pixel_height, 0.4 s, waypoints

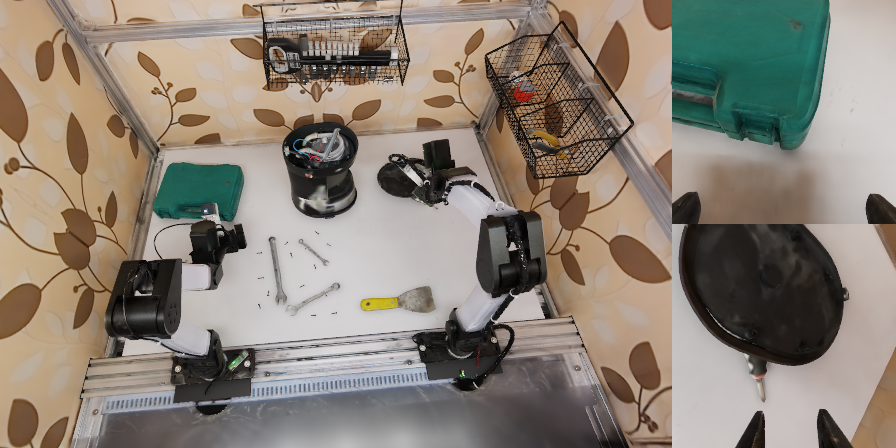R 247 838 627, 8 82 57, 62 -49 61, 30. L -343 903 529, -10 54 83, 99 -3 14, 94. Camera 956, -2 86 52, 100 2 0

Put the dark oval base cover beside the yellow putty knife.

R425187109471463484499
